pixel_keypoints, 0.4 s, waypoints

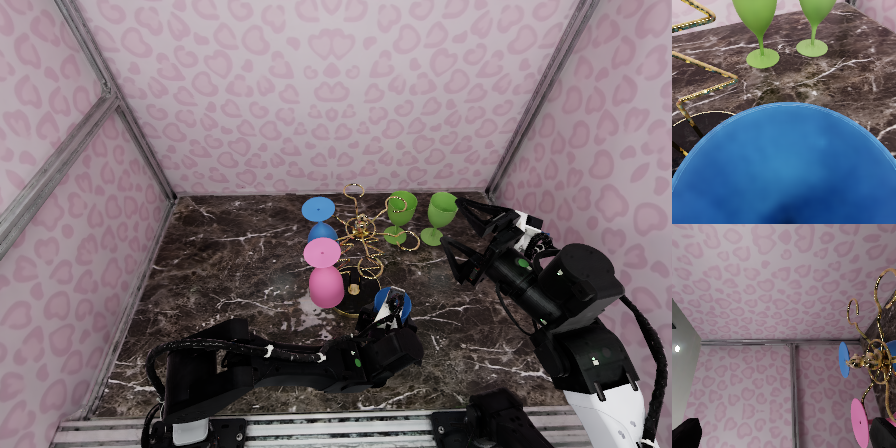R 200 1 550, -55 -64 54, 0 65 76, 93. L 126 206 768, 32 -37 87, 93 29 -22, 77. Camera 858, 0 -64 -77

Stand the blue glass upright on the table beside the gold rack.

R679578500629463497610532503 L543685501571641503535622500
